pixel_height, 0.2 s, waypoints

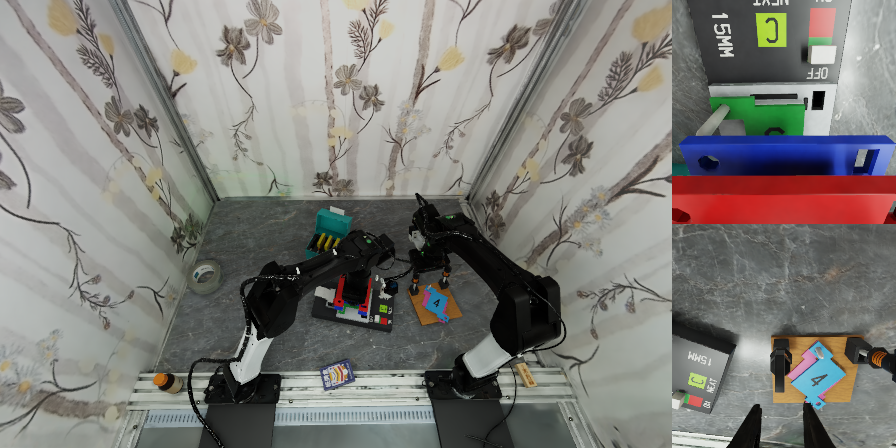R 270 758 432, -1 100 8, 98 -1 21, 29. L 57 788 364, -5 100 -4, -19 -5 -98, 60. Camera 908, 0 78 63, 100 0 0

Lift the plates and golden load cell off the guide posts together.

R421269151500500500501 L357291124503500494493
